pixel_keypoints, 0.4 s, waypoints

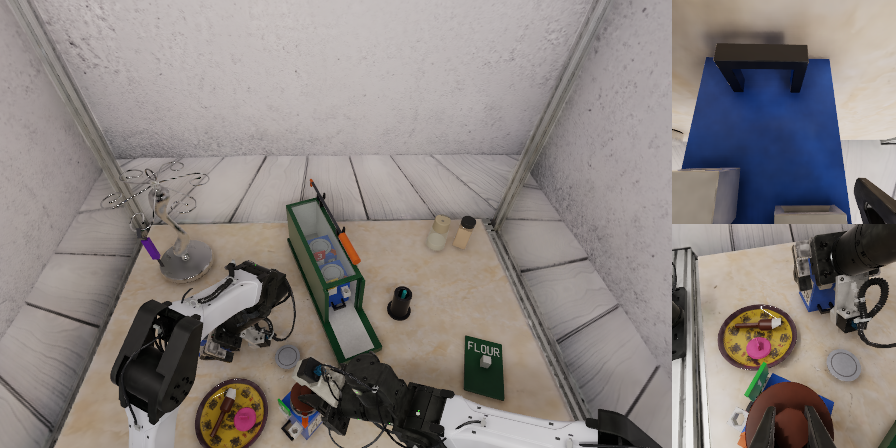R -54 321 681, -82 15 56, 32 -69 65, 20. L -290 258 831, -71 48 51, 0 73 -69, 94. Camera 863, 2 -69 -72

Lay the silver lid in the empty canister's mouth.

R522766517469762527473747508 L412629456375695457385623459
